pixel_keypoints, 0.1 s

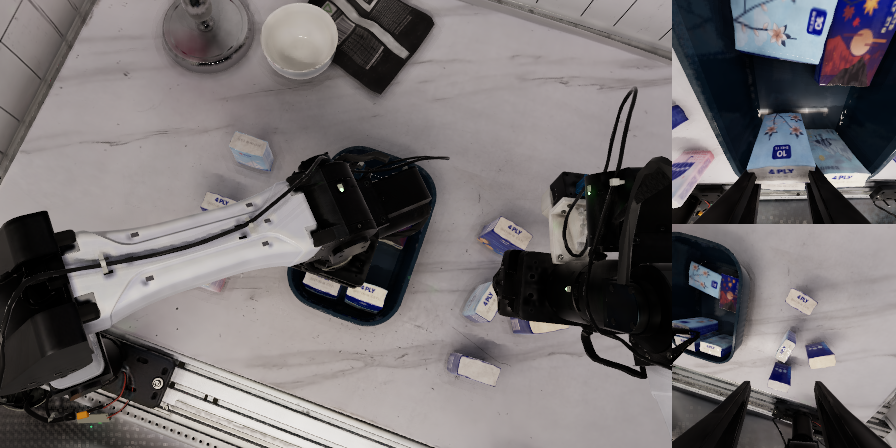R 219 69 564, -9 7 99, 99 12 9, 64. L -8 52 678, -2 28 96, 94 33 -8, 42. Camera 751, 0 -22 -98

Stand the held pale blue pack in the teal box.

R757603501655586500730598501 L494528518510570515475551513
